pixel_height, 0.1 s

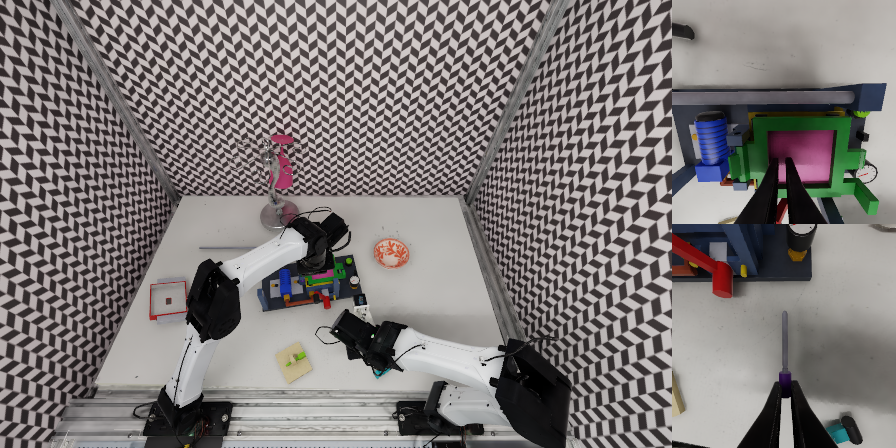R 62 830 286, -8 89 45, 99 1 17, 11. L -67 797 477, -5 97 25, 98 1 18, 7. Camera 880, -1 77 63, 100 1 0

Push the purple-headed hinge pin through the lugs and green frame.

R361337049500500500489 L316269083500500500499
